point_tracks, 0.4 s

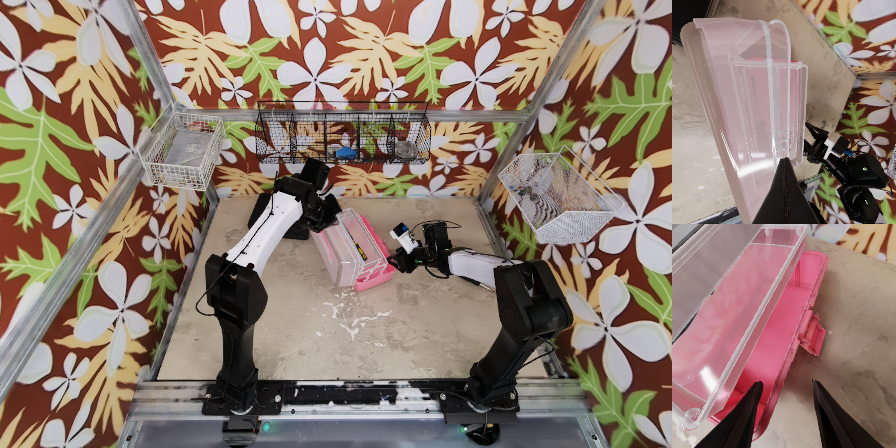R 197 108 944, -58 9 81, 70 -46 55, 50. L -1 -6 835, 45 31 84, 80 -56 -22, 1. Camera 878, 0 -63 -78
0: (424.4, 255.9, 0.847)
1: (388.4, 261.5, 0.925)
2: (400.5, 250.6, 0.964)
10: (315.0, 207.6, 0.734)
11: (338.6, 219.9, 0.833)
12: (332.9, 223.9, 0.837)

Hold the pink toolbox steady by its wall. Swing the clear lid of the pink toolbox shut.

0: (428.3, 255.3, 0.868)
1: (391.7, 261.3, 0.939)
2: (401.3, 248.1, 0.979)
10: (334.7, 208.0, 0.769)
11: (353.2, 219.5, 0.870)
12: (347.6, 223.6, 0.874)
